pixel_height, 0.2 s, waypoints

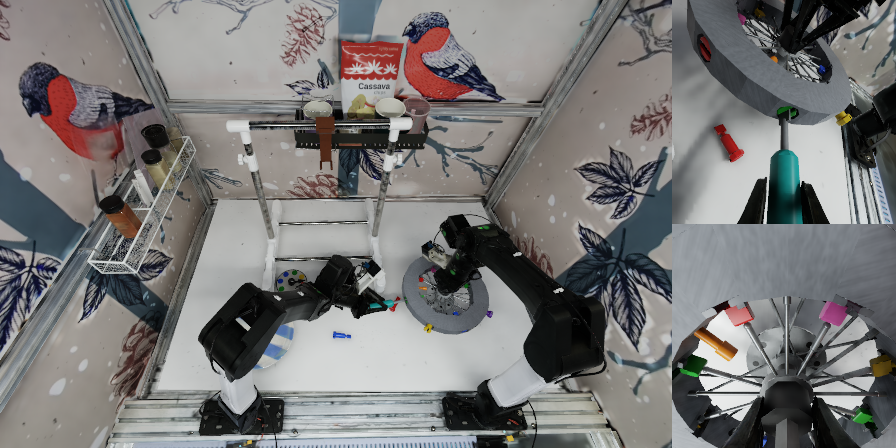R 327 763 393, 0 100 2, 81 -1 59, 32. L 141 787 349, 91 42 -3, 21 -52 -83, 21. Camera 894, 1 77 63, 100 -1 0

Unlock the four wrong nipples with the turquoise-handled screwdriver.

R446287131500500501468 L382304112470502493479
